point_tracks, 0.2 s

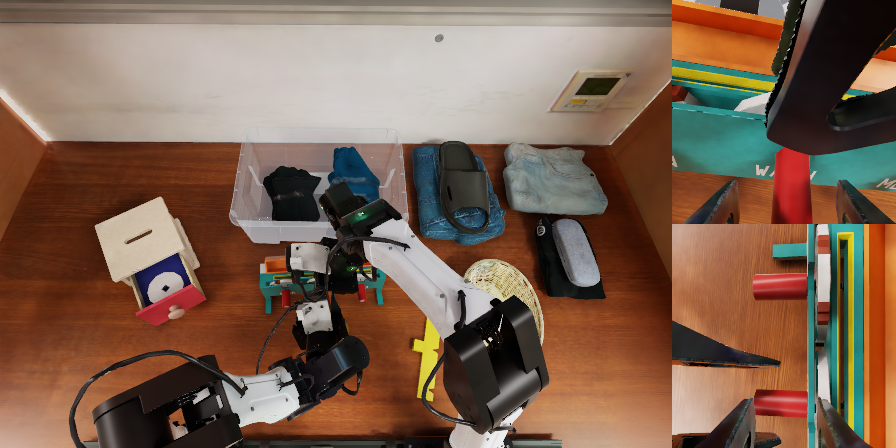R -33 117 729, -43 53 73, -9 -83 55, 27. L -28 160 767, -1 -62 78, 98 -18 -13, 45. Camera 820, 1 -47 -88
0: (347.1, 255.0, 0.641)
1: (320.4, 294.0, 0.716)
2: (318.9, 272.2, 0.742)
10: (321.7, 351.9, 0.673)
11: (337.8, 298.1, 0.763)
12: (307.7, 302.9, 0.771)

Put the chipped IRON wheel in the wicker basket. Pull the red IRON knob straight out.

0: (339.3, 242.3, 0.618)
1: (315.4, 280.3, 0.702)
2: (313.8, 257.8, 0.724)
10: (322.7, 359.3, 0.666)
11: (340.2, 304.0, 0.754)
12: (309.3, 308.5, 0.764)
